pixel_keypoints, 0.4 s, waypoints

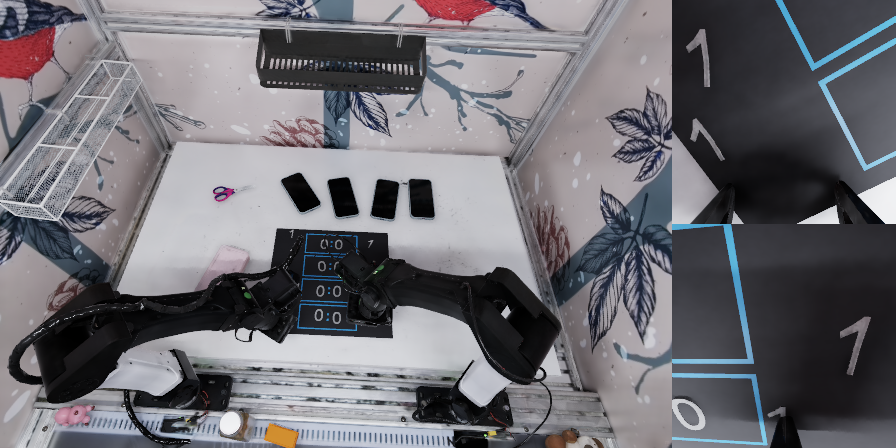R 67 233 873, -11 53 84, 99 15 4, 0. L -144 235 867, 11 36 93, 86 44 -27, 64. Camera 872, 2 -55 -83

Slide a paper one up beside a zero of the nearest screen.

R526613505510636504518638505 L426637507453660508427635504
